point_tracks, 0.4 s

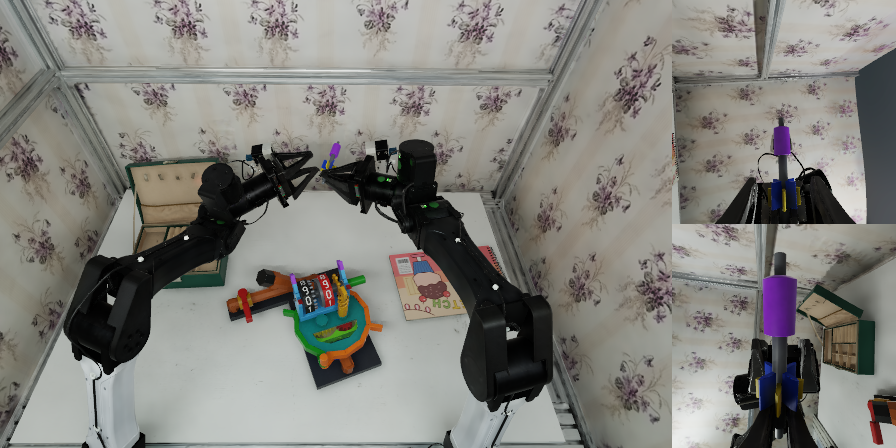R -15 -93 772, -90 -25 37, 16 60 79, 8. L -56 -123 804, 86 -49 16, -18 -57 -80, 38. Camera 867, 2 -65 -76
0: (386.1, 189.8, 0.728)
1: (327.3, 171.5, 0.761)
2: (329.8, 181.5, 0.783)
10: (256.5, 191.8, 0.784)
11: (305.2, 153.5, 0.780)
12: (311.8, 173.3, 0.827)

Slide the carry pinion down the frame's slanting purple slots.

0: (384.0, 189.4, 0.734)
1: (326.1, 172.1, 0.769)
2: (327.8, 178.9, 0.785)
10: (256.5, 191.7, 0.784)
11: (305.1, 153.4, 0.780)
12: (311.8, 173.2, 0.827)
